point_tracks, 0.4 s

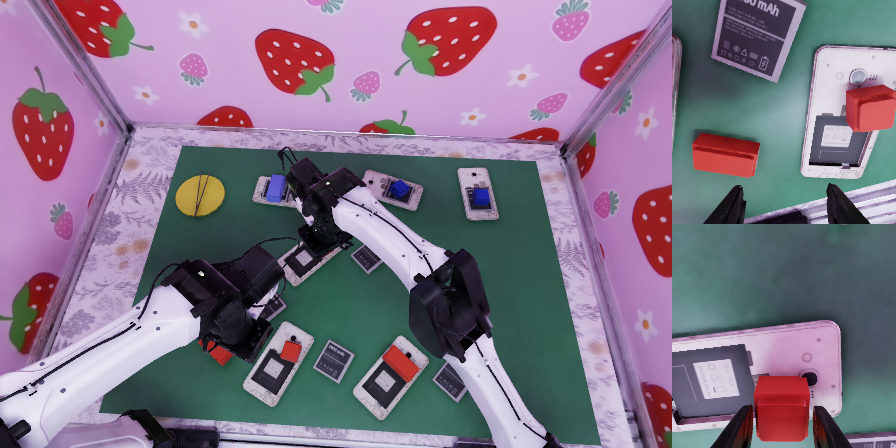R -24 44 852, -8 37 92, 82 -50 28, 40. L -162 204 703, -1 49 87, 88 42 -22, 52. Camera 805, 0 -48 -88
0: (328.8, 223.7, 0.741)
1: (313.4, 251.9, 0.843)
2: (336.4, 237.6, 0.860)
10: (229.5, 320.8, 0.598)
11: (261.6, 349.3, 0.695)
12: (227.7, 329.6, 0.711)

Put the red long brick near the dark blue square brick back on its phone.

0: (328.3, 225.2, 0.731)
1: (311.6, 257.8, 0.830)
2: (341.2, 238.8, 0.851)
10: (197.7, 319.2, 0.596)
11: (238.4, 330.0, 0.708)
12: (198.5, 346.4, 0.694)
